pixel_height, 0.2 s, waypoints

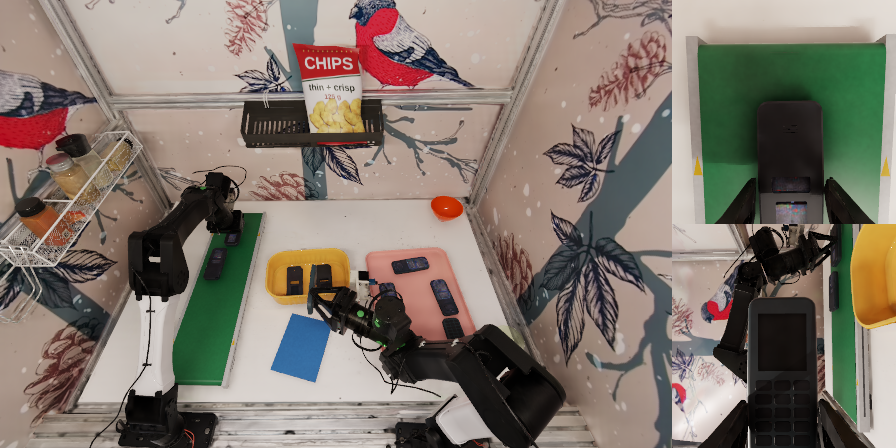R -54 658 374, -88 0 47, -1 100 0, 46. L -349 788 703, 0 94 35, 100 0 0, 46. Camera 847, -1 74 68, 100 1 0

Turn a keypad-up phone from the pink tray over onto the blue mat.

R316298189500500500489 L233230059500500500516
